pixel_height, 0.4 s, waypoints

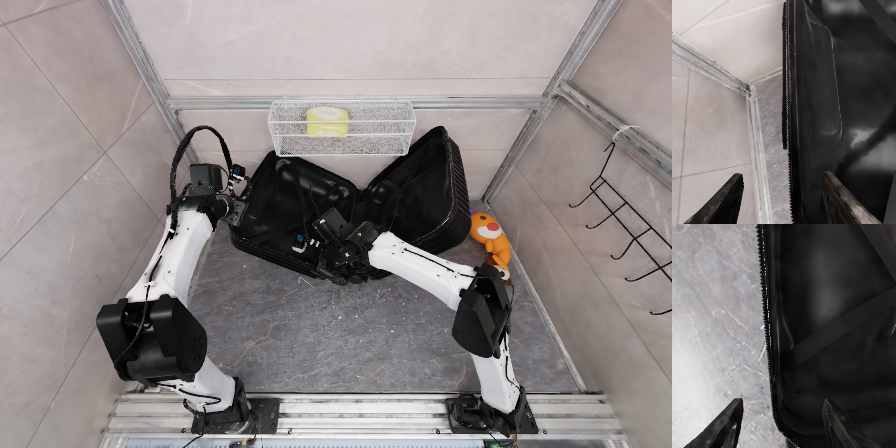R -46 651 398, -43 85 30, 30 -18 94, 60. L -307 541 518, -16 70 70, 90 39 -18, 61. Camera 802, 0 77 64, 100 0 0

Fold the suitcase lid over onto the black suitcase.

R320261150499498499501 L230207259500500500499
